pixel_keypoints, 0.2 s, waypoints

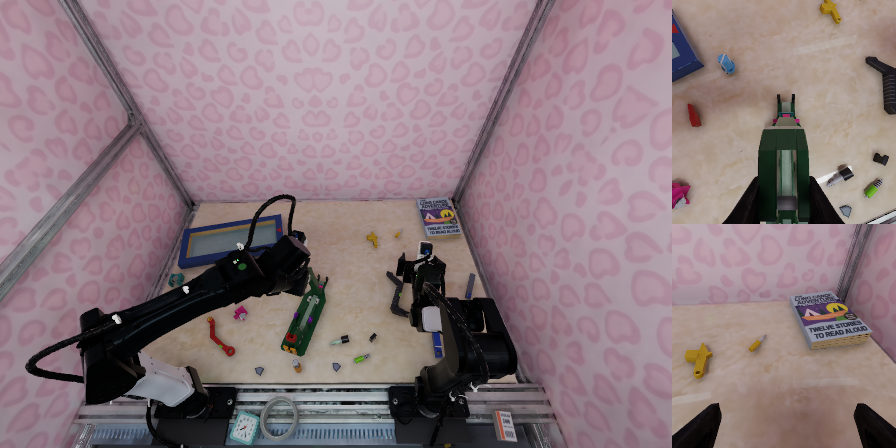R 270 110 914, 17 -55 82, 98 8 -15, 95. L -98 143 752, 25 16 95, 94 19 -28, 32. Camera 884, -2 -64 -77

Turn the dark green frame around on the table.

R585590500 L444580507463575517457573503
